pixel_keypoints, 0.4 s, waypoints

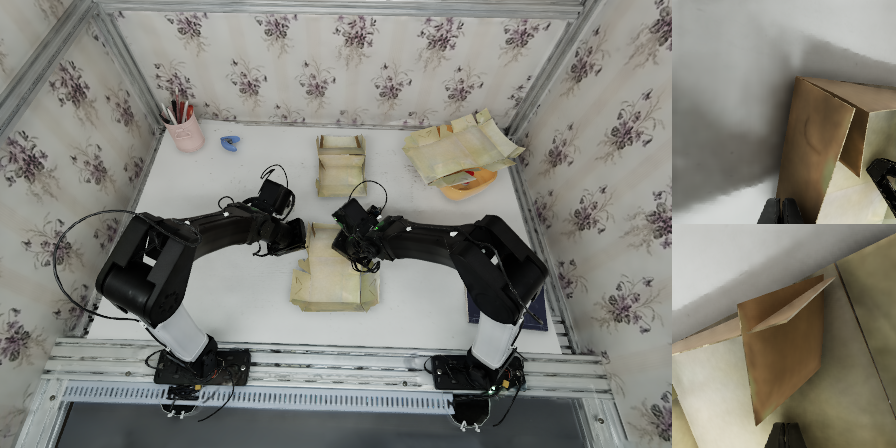R 22 66 912, -30 16 94, 81 56 16, 0. L -84 54 901, 46 28 84, 87 -33 -36, 0. Camera 832, 1 -51 -86

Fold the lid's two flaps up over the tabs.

R530510443509517451515525451 L429497442467511446449520458
